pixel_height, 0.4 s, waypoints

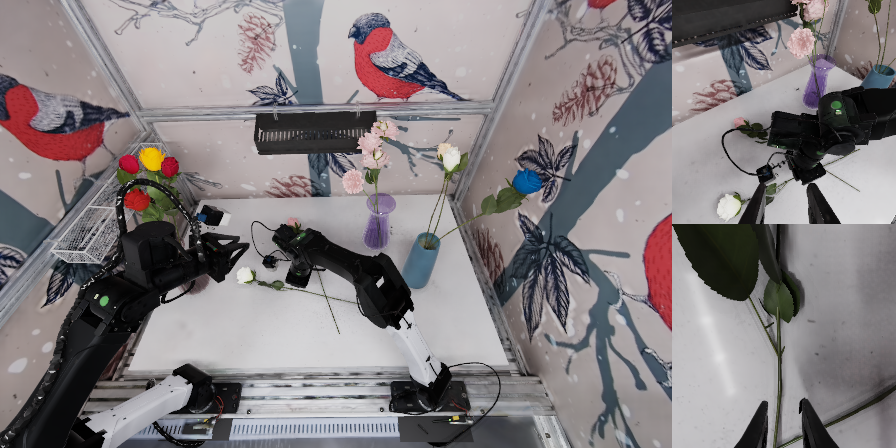R -142 809 436, -22 97 7, 22 -2 98, 26. L -230 503 366, 54 43 73, 80 1 -60, 30. Camera 871, -2 77 64, 100 2 0

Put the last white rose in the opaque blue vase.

R299288018497501496499 L239244368500500500500
